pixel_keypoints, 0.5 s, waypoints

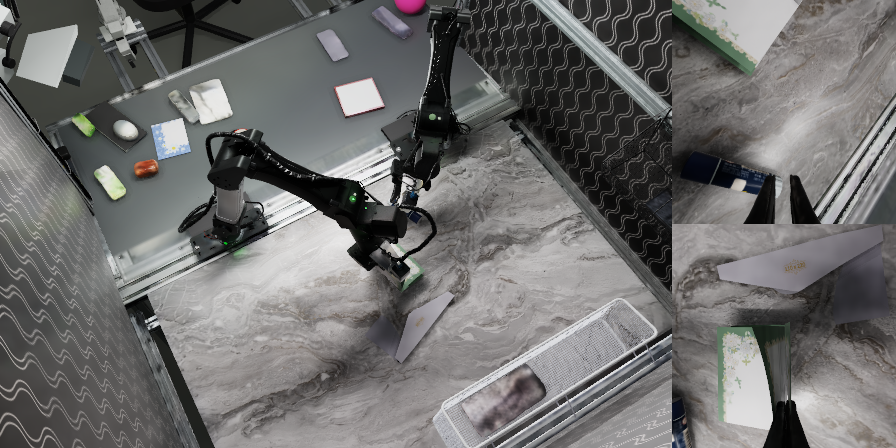R 109 96 1389, 34 60 72, -75 64 -18, 1. L 153 -65 1502, -39 69 61, -91 -36 -18, 12. Camera 1390, 0 -46 -89

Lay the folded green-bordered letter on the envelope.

R561536471568589467564595466 L582409500555460500564464500
